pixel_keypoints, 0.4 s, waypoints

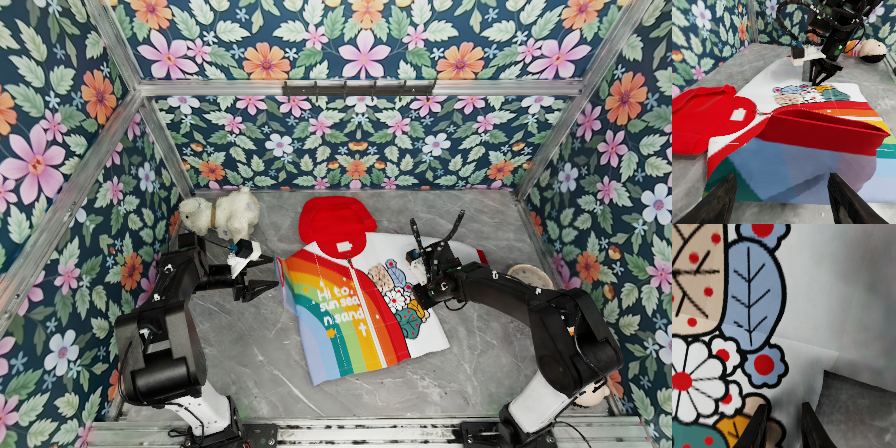R 233 195 958, -17 33 93, 88 -38 29, 26. L -155 114 833, 91 -3 42, 30 75 -59, 66. Camera 902, 0 -61 -79

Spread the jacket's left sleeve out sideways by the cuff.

R608589507585602509591598502 L377592512432592520428569490
